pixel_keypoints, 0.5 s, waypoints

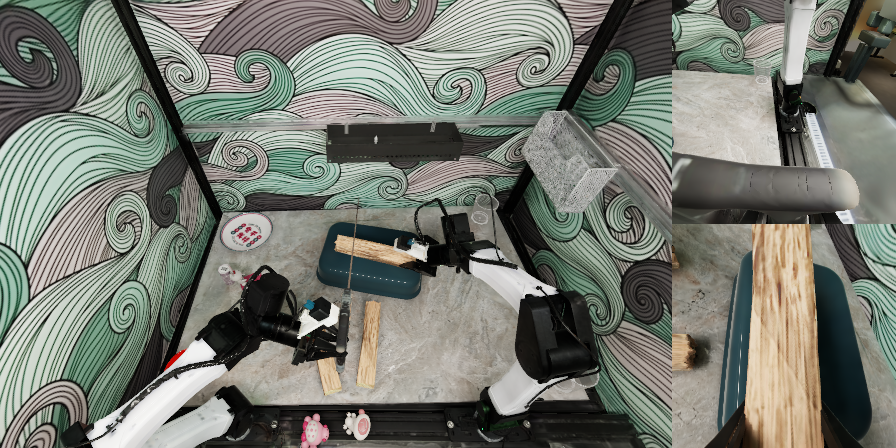R 201 99 902, -63 15 76, 22 -91 36, 45. L 11 247 628, 94 32 10, -13 63 -77, 27. Camera 897, -3 -67 -74

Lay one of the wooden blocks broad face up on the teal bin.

R616554480580540503582529475 L449656502505688519507674486
